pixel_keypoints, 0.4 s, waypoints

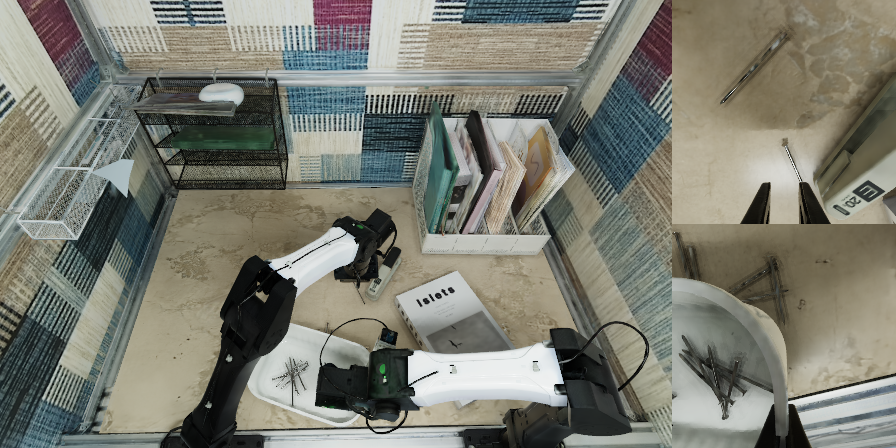R 60 331 742, -5 38 92, 94 33 -9, 5. L 45 131 950, -1 41 91, 100 -1 1, 20. Camera 886, 0 -62 -78

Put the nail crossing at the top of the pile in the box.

R539753501525747500534752501 L523561515529584511511583512
